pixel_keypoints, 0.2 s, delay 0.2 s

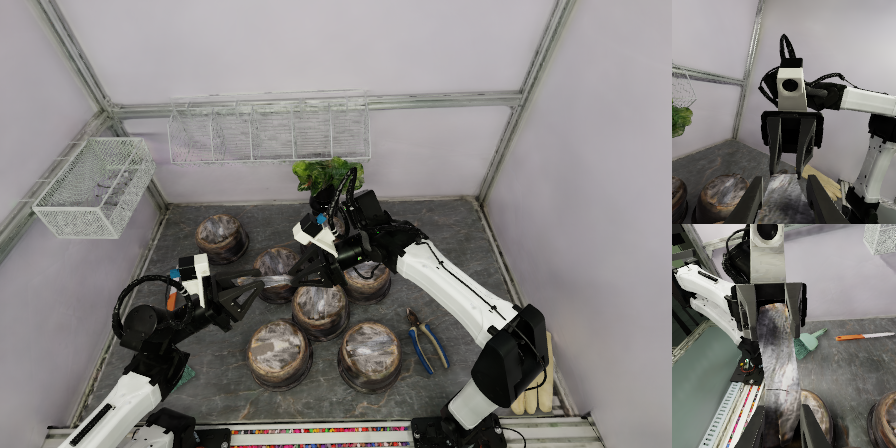R -78 103 670, -91 41 2, -23 -55 80, 26. L -151 107 642, 87 -49 7, 35 52 -78, 32. Camera 893, -2 -65 -76

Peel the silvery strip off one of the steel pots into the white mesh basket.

R516541500463597485458561514 L364633499421588520419578481
